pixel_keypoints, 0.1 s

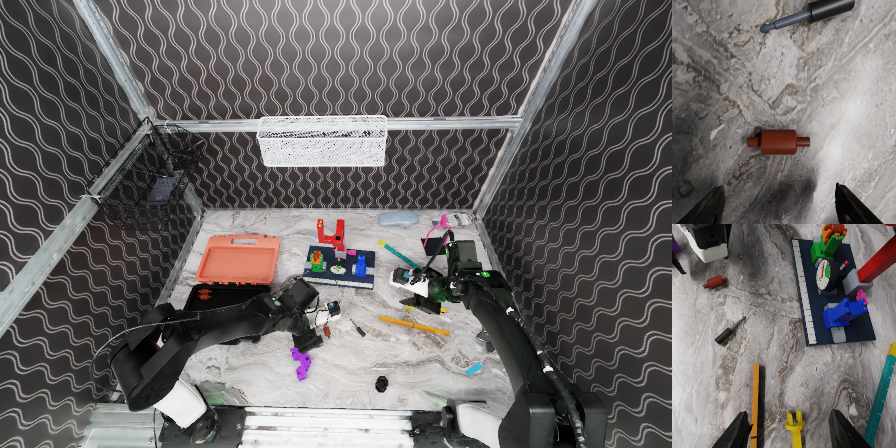R 184 180 755, -56 24 79, 24 -87 44, 52. L -60 316 834, 39 52 76, 35 68 -64, 74. Camera 870, -3 -66 -75

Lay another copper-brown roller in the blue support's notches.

R591600531555631521557588528 L447635481474674483462629488
